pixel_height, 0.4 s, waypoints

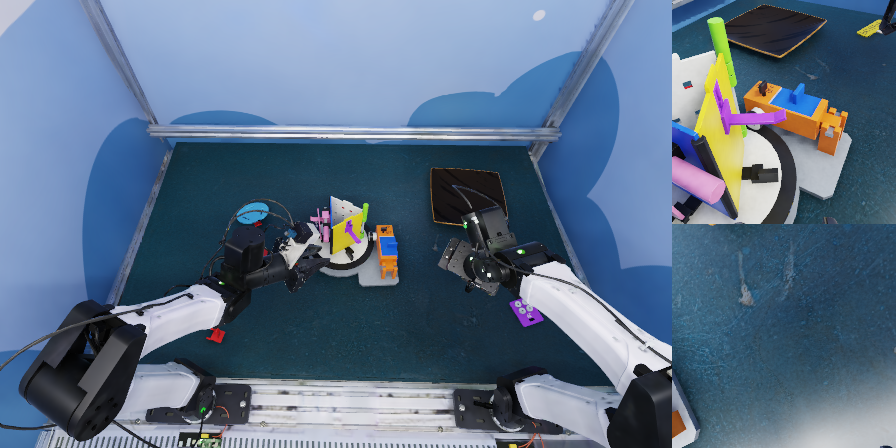R 274 727 388, 0 88 47, 88 22 -42, 76. L -36 700 401, 81 35 47, 49 1 -87, 29. Camera 847, 0 82 57, 100 0 0

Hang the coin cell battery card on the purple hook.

R510297070460559517505 L321257144499501499501
